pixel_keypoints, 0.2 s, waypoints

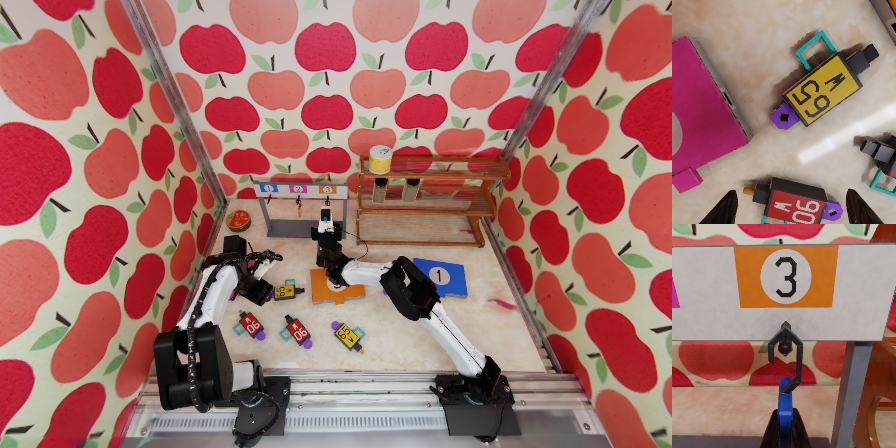R -30 -32 968, 2 -81 58, 100 2 -1, 7. L -240 211 850, 12 47 88, 87 37 -31, 69. Camera 889, 0 -64 -77

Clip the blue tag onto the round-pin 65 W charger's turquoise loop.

R489531490489487491493488491 L407585500436612498411591502
